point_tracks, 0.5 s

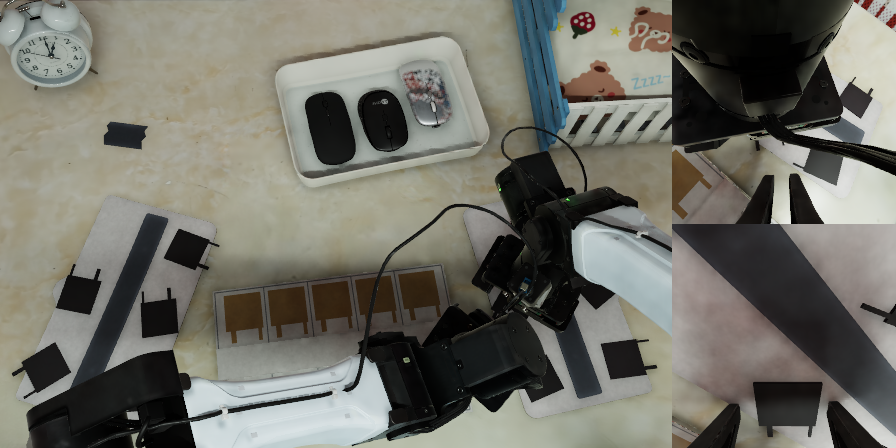R 224 94 885, -2 39 92, 84 50 -20, 60. L 188 127 800, 54 -13 83, 71 60 -37, 10. Camera 868, 1 -39 -92
0: (542.8, 267.5, 0.774)
1: (486.8, 282.9, 0.893)
2: (544.3, 316.5, 0.877)
10: (460.0, 368.6, 0.700)
11: (513.1, 345.5, 0.794)
12: (492.0, 328.0, 0.805)

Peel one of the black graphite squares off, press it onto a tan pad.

0: (542.6, 269.4, 0.775)
1: (488.1, 285.5, 0.894)
2: (544.7, 318.8, 0.877)
10: (459.6, 413.2, 0.721)
11: (523.2, 385.5, 0.804)
12: (512.2, 370.7, 0.811)
